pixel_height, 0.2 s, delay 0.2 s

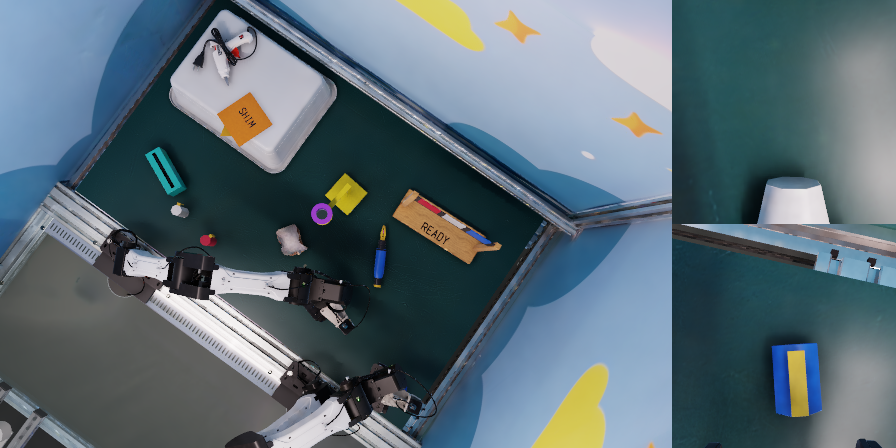R 141 1403 -325, 45 87 -18, -37 0 -93, 58. L -5 1455 -126, 32 87 -38, -74 -1 -67, 48. Camera 1471, 0 100 7, 100 0 0

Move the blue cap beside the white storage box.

R393389046499493500499 L330306059500497501501
